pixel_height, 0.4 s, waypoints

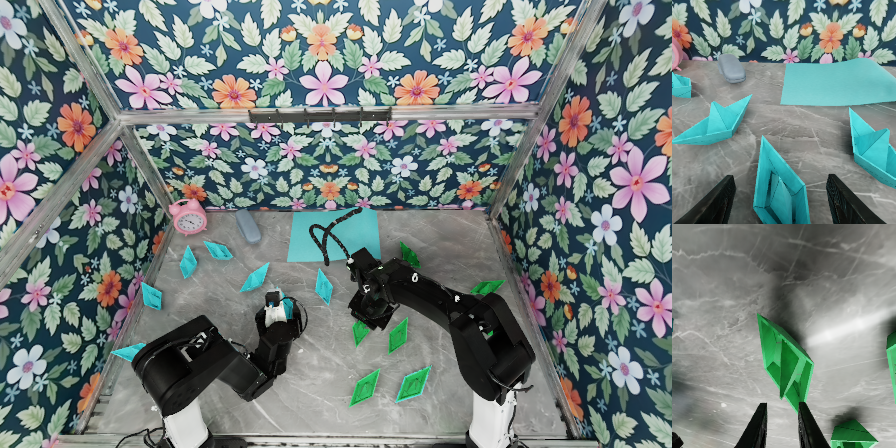R 44 839 376, -22 98 1, 83 19 -52, 21. L -173 833 428, -5 27 96, 100 0 5, 67. Camera 910, -2 76 65, 100 3 0

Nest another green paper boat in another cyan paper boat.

R362324053501500500499 L283310044499501500499
